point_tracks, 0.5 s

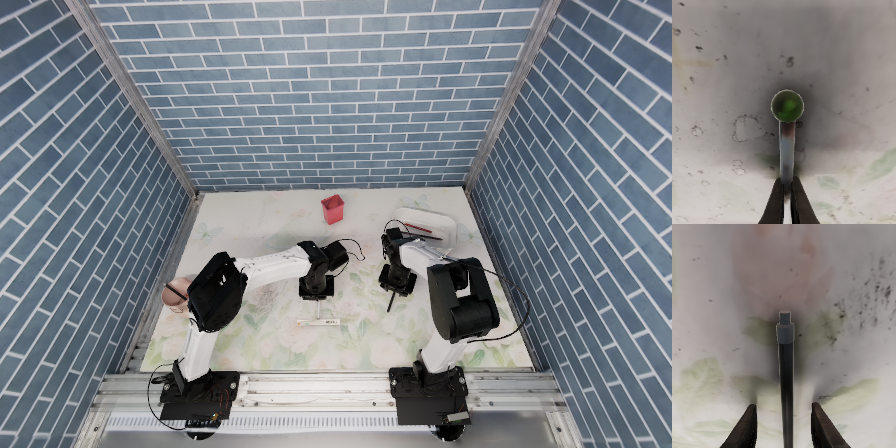R 188 215 925, 3 63 78, 91 31 -28, 37. L -55 235 918, 3 62 78, 100 -3 -1, 7. Camera 882, -3 -62 -79
0: (399.5, 272.3, 0.831)
1: (385.7, 287.5, 0.932)
2: (402.7, 294.0, 0.917)
10: (315.7, 279.9, 0.824)
11: (323.0, 297.3, 0.918)
12: (314.5, 297.5, 0.918)

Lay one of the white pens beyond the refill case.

0: (400.0, 272.5, 0.830)
1: (386.3, 287.9, 0.931)
2: (403.5, 294.5, 0.914)
10: (316.6, 280.0, 0.823)
11: (322.9, 297.5, 0.916)
12: (316.1, 297.7, 0.917)
